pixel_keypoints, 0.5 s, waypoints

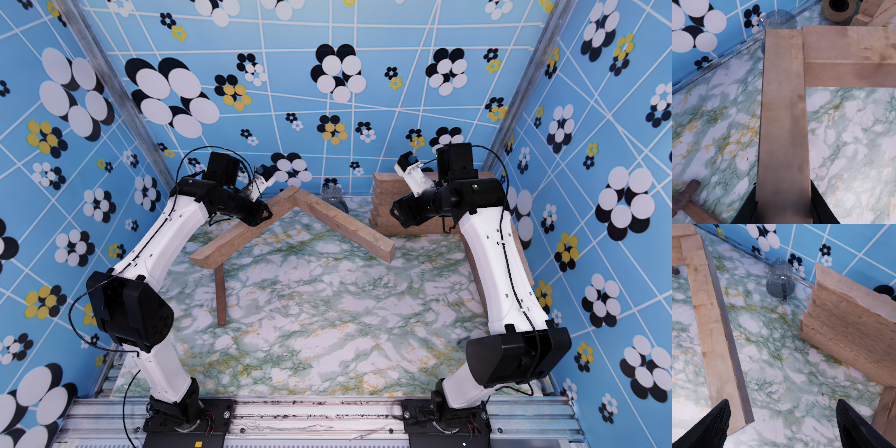R 169 -43 743, -33 1 95, 85 -44 30, 73. L -195 -30 850, 40 14 90, 79 45 -42, 30. Camera 882, -1 -64 -77

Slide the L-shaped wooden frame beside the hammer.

R628472507580484514609466504 L383475525415483535410480518
